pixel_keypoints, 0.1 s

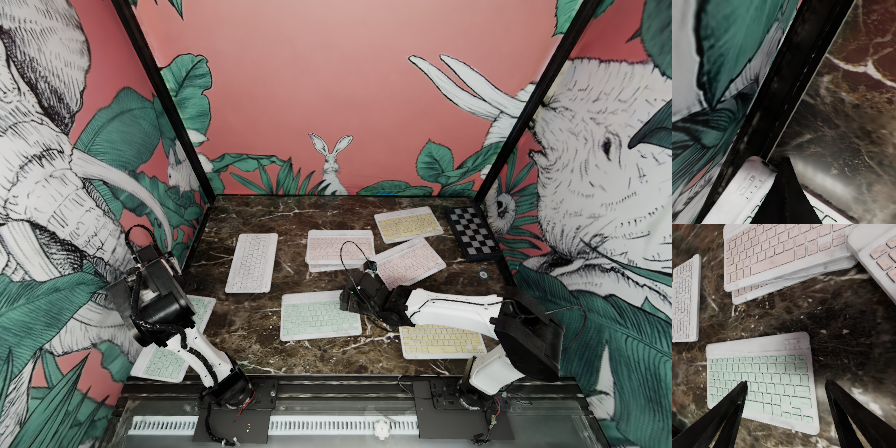R 55 228 850, -33 14 93, 92 25 29, 80. L -501 219 923, -19 40 90, 88 -34 33, 0. Camera 869, 1 -64 -77

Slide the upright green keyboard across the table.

R536619500502608498533616501 L336584477351596478345600478
